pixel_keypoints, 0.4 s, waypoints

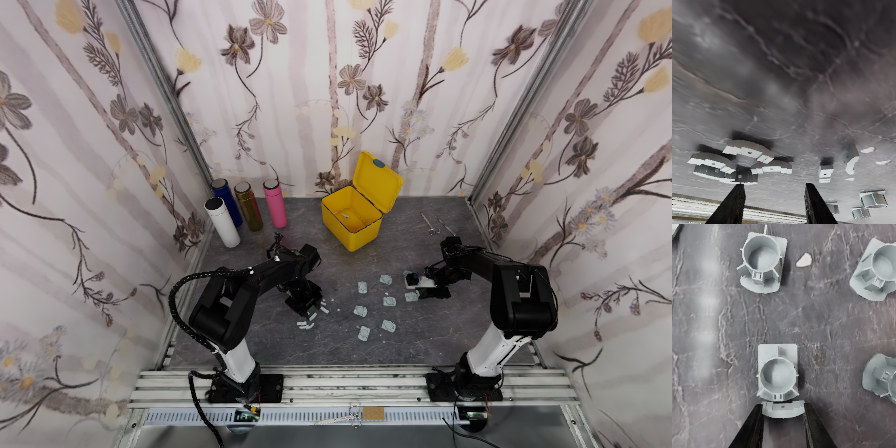R 293 236 938, -44 59 68, -10 -78 62, 28. L -79 283 883, 25 77 58, 68 -57 46, 41. Camera 897, 1 -63 -77

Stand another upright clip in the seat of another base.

R609578499585611501582596495 L464595500483618502468642497
